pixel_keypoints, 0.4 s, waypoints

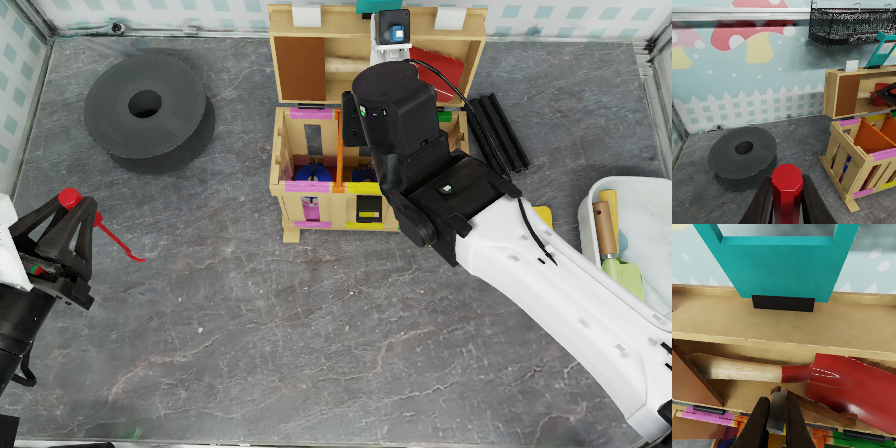R 49 -177 581, -11 -71 69, 99 -9 6, 14. L -265 -15 477, 28 -85 44, 96 26 -10, 18. Camera 729, -1 -33 -94

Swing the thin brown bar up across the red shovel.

R598354460567264461592262458 L172644500250482502232473498
